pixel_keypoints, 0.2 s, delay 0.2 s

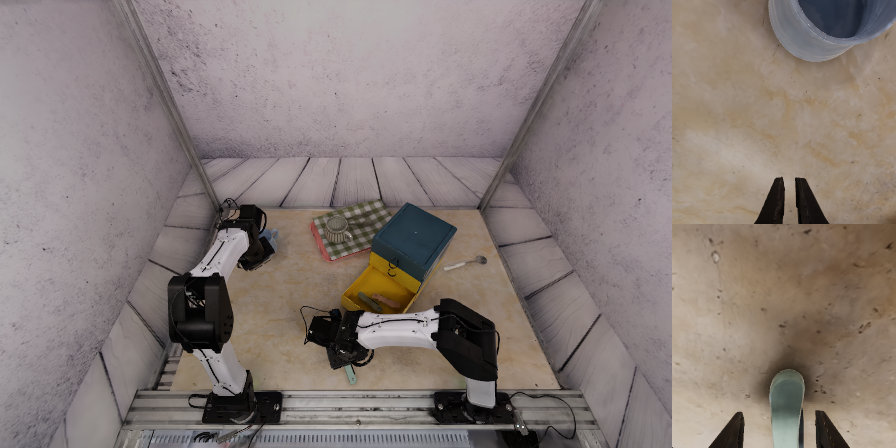R 25 386 824, -4 59 81, 96 -22 20, 47. L -244 125 924, 0 45 89, 80 -53 27, 6. Camera 903, 0 -66 -75

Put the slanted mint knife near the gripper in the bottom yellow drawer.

R512685518501704516519696514 L417537500431553501422561499
